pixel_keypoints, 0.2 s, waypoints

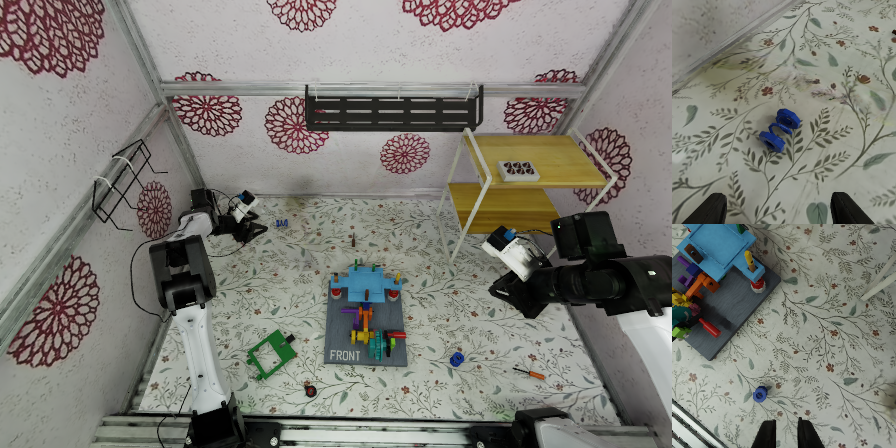R 315 126 607, -31 24 92, 79 -47 39, 16. L -249 -3 1008, 69 -4 72, 59 62 -53, 58. Camera 833, -1 -65 -76

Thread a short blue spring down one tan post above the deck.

R721590499657603500666591497 L392503533433513524422489529
